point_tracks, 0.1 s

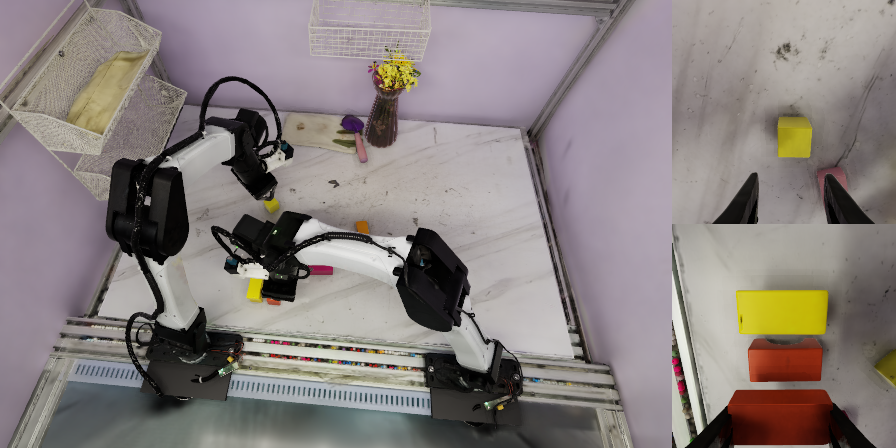R -125 136 797, -19 48 86, 9 -86 50, 59. L -183 -83 912, 14 38 91, 66 65 -37, 37. Camera 832, 2 -50 -87
0: (283.8, 264.0, 0.695)
1: (277.3, 301.7, 0.778)
2: (283.2, 268.4, 0.817)
10: (247.5, 166.6, 0.802)
11: (271.1, 198.5, 0.901)
12: (258.0, 184.6, 0.922)

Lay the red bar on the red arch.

0: (280.5, 263.4, 0.697)
1: (274.8, 298.1, 0.783)
2: (279.9, 270.3, 0.816)
10: (247.5, 166.6, 0.802)
11: (271.0, 198.4, 0.901)
12: (258.0, 184.7, 0.922)
